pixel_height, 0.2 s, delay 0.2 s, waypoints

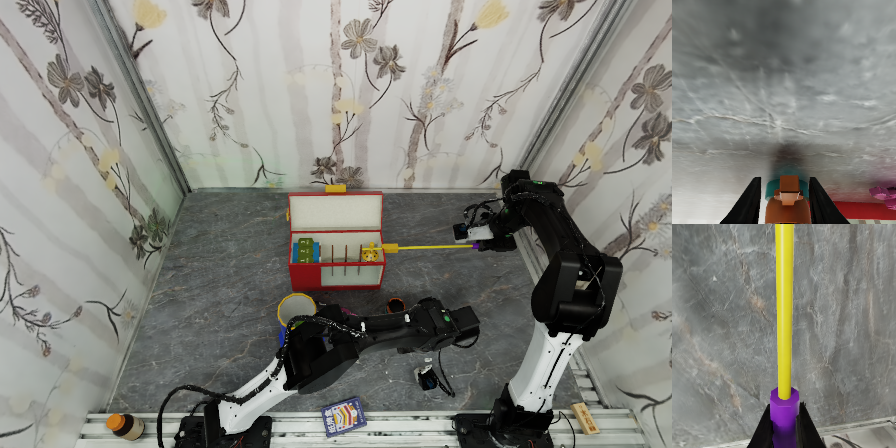R 407 757 548, -12 98 16, -5 -16 99, 15. L 192 857 336, -7 93 37, -98 1 -20, 36. Camera 891, 1 77 63, 100 -1 0

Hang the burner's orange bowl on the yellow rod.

R482246134501501499485 L406336029500499499499
